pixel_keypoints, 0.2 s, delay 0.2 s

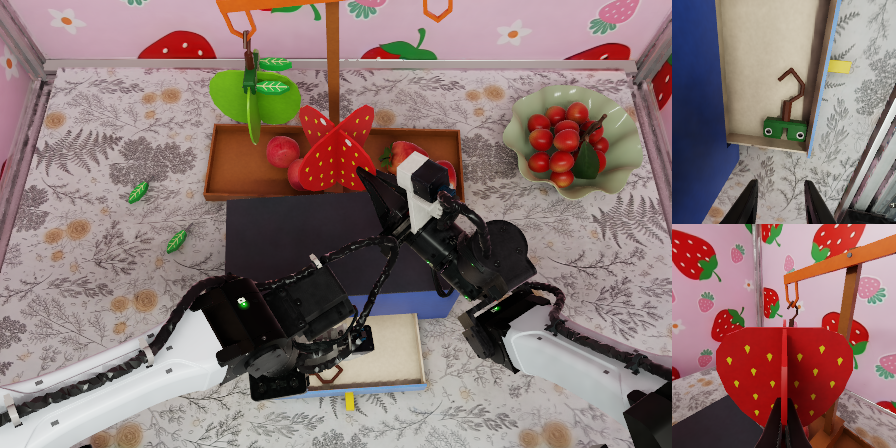R 39 -59 692, -71 -68 20, 70 -65 29, 3. L -66 180 744, 7 35 93, 15 92 -36, 34. Camera 867, -1 -43 -90

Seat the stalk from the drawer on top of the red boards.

R604529500526434501537421499 L465682556463743541460678546
